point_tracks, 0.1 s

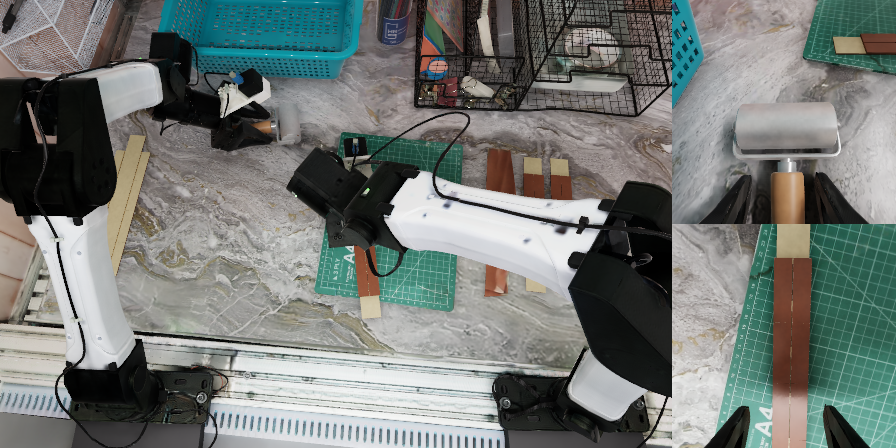R 38 -4 711, 1 0 100, 99 -10 -1, 51. L -131 -177 831, 81 12 58, 12 92 -36, 47. Camera 721, -4 -36 -93
0: (364.7, 220.6, 0.591)
1: (337.8, 223.5, 0.712)
2: (383.5, 218.9, 0.711)
10: (199.0, 109.5, 0.761)
11: (264.9, 142.7, 0.819)
12: (262.5, 111.5, 0.843)

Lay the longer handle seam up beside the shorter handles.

0: (364.7, 221.4, 0.598)
1: (337.2, 223.3, 0.718)
2: (382.8, 219.1, 0.718)
10: (196.2, 107.5, 0.751)
11: (263.5, 151.7, 0.801)
12: (259.5, 102.3, 0.842)
